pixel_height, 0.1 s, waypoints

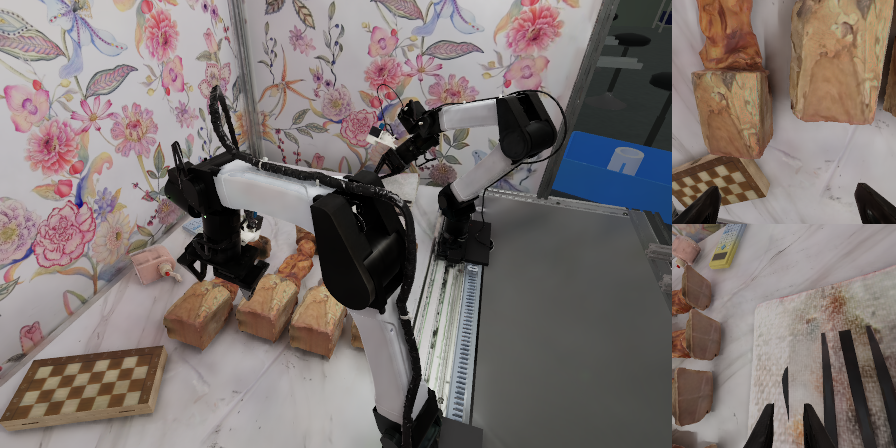R 106 551 969, -75 66 -5, 32 43 84, 22. L -208 507 509, -16 98 11, 93 19 -32, 95. Camera 675, -1 59 80, 100 1 0

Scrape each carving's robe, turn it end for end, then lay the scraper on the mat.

R380176131496496499501 L226283168499500500501
